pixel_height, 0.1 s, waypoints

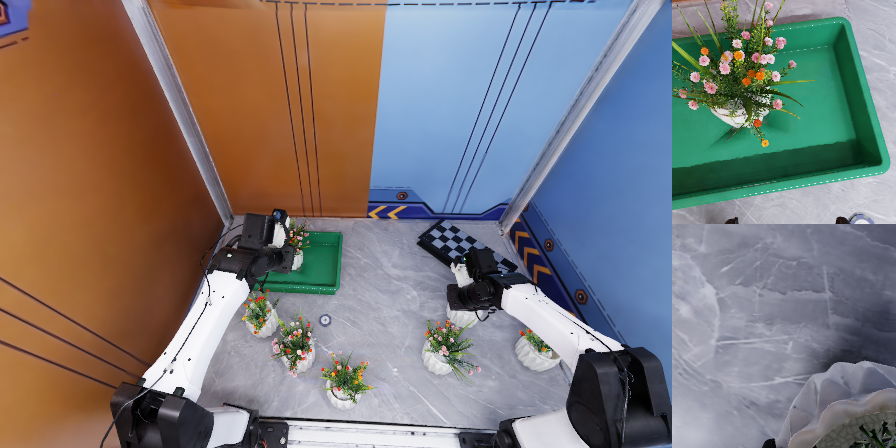R 337 752 389, -8 94 34, 100 9 0, 12. L -149 594 446, 15 75 64, 98 -1 -21, 43. Camera 852, -1 73 68, 100 1 0

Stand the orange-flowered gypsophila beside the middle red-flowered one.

R474322110508495501488 L284255258499499500501
